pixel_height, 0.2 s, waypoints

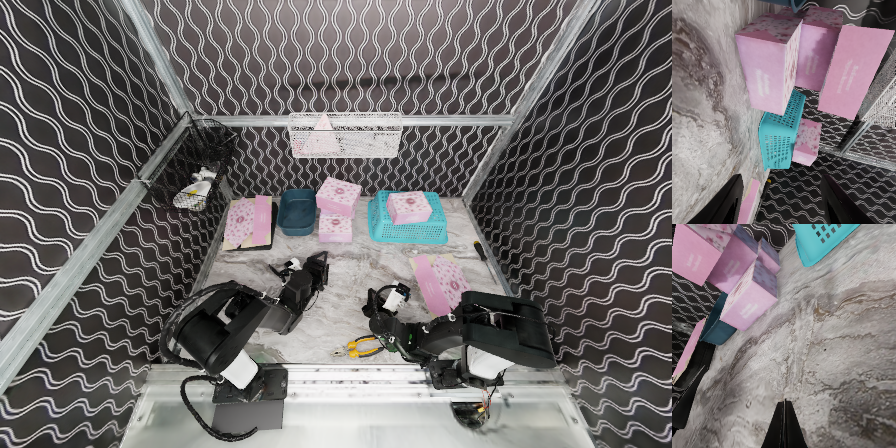R 119 740 303, -24 34 91, 71 70 -7, 0. L -38 690 397, 40 24 89, -3 -96 27, 59. Camera 799, 0 78 63, 100 0 0

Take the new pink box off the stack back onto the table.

R371291073506484498500 L326249136508502503501
